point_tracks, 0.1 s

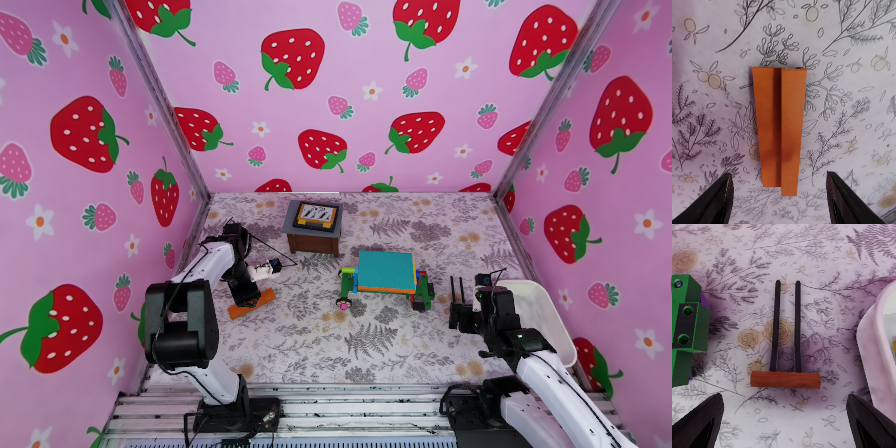R 364 239 845, 7 0 100, 99 7 -7, 92. L -256 205 899, 1 64 77, 49 67 -56, 67. Camera 885, -1 -64 -77
0: (487.8, 326.0, 0.725)
1: (448.5, 309.5, 0.849)
2: (490.6, 313.3, 0.841)
10: (237.2, 273.6, 0.806)
11: (252.8, 307.0, 0.874)
12: (243.0, 283.2, 0.923)

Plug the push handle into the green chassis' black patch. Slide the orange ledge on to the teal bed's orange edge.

0: (486.7, 326.1, 0.731)
1: (447.8, 309.6, 0.855)
2: (490.1, 313.6, 0.846)
10: (237.8, 274.4, 0.810)
11: (253.3, 307.3, 0.880)
12: (243.5, 283.3, 0.928)
